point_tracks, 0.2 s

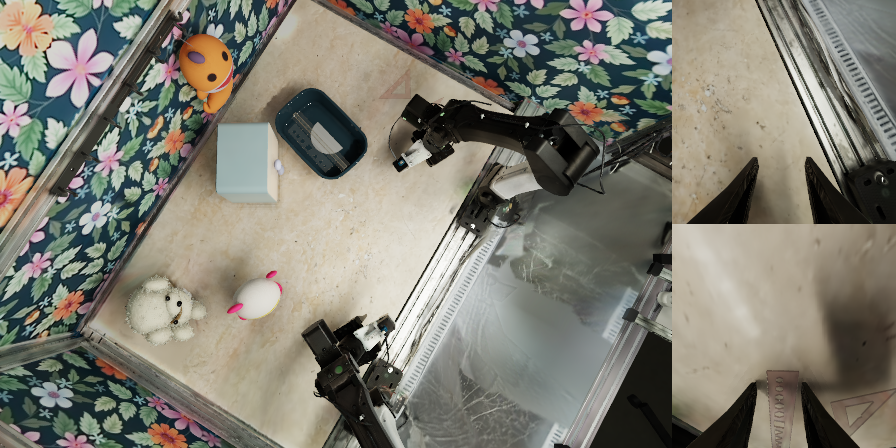R 248 -197 1096, 1 11 99, -55 -83 10, 45. L 83 254 991, 47 -28 84, 60 80 -7, 49. Camera 1088, 0 -10 -99
0: (436.5, 138.1, 0.976)
1: (432.9, 161.9, 1.092)
2: (419.3, 142.7, 1.099)
10: (347.8, 352.7, 0.891)
11: (377.7, 337.6, 0.989)
12: (361.0, 315.0, 0.994)

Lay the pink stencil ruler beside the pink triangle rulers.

0: (439.9, 133.9, 0.944)
1: (436.0, 158.9, 1.060)
2: (421.9, 139.1, 1.067)
10: (347.8, 352.7, 0.891)
11: (377.9, 337.8, 0.989)
12: (360.9, 314.9, 0.994)
